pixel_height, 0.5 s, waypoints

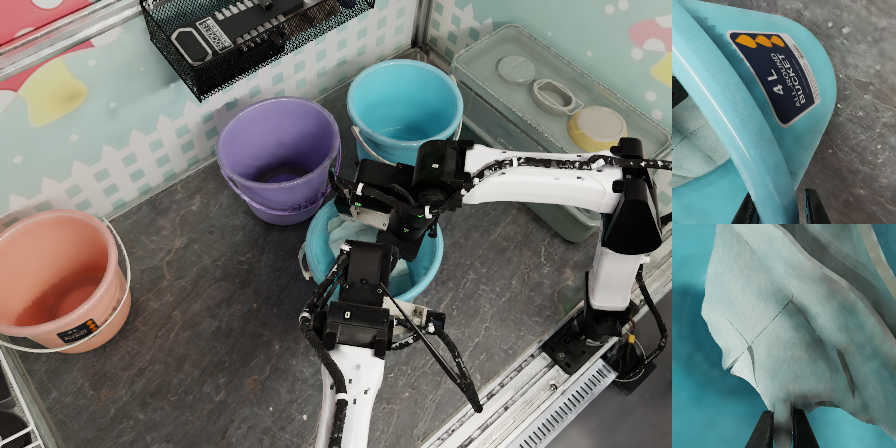R 98 818 457, -14 98 14, 38 -8 92, 9. L 42 792 336, 7 86 50, -15 51 -85, 19. Camera 962, 0 86 52, 100 0 0

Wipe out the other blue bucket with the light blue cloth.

R396245142501501497491 L363304170500500500486
